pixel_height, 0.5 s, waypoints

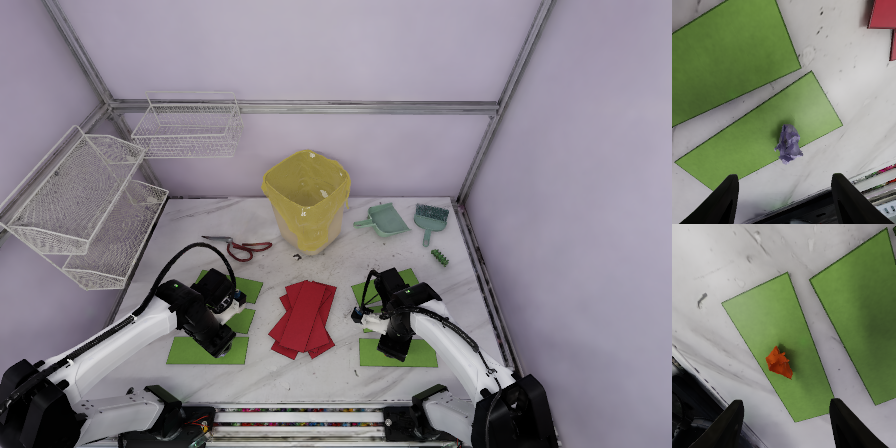R 153 817 276, -1 100 2, 40 -1 92, 61. L -294 820 279, 1 100 2, 82 0 -57, 61. Camera 905, 1 78 63, 100 -1 0

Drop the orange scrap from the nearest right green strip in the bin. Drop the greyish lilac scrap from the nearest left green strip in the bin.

R394345083498499499501 L215345081497498502501
